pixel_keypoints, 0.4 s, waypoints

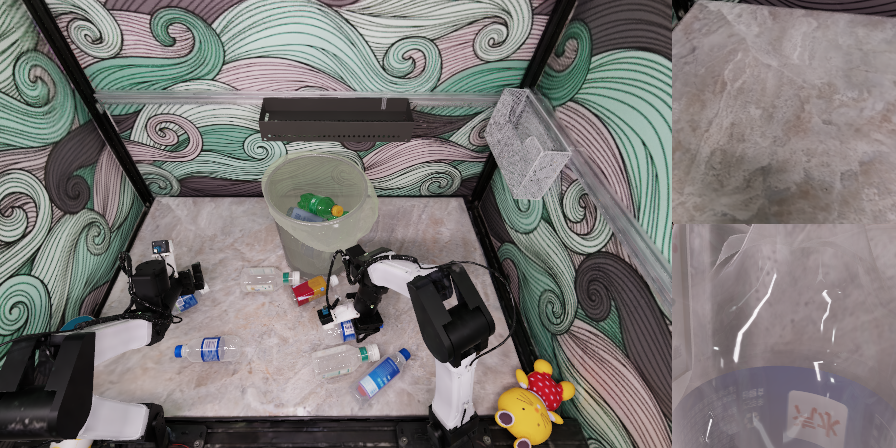R 52 273 897, -19 79 59, -29 -62 73, 55. L -411 116 911, -16 -37 92, 99 -12 12, 94. Camera 881, 1 -65 -76

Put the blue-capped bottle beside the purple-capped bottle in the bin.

R548560342519607388518586353 L332603500368561501320570499
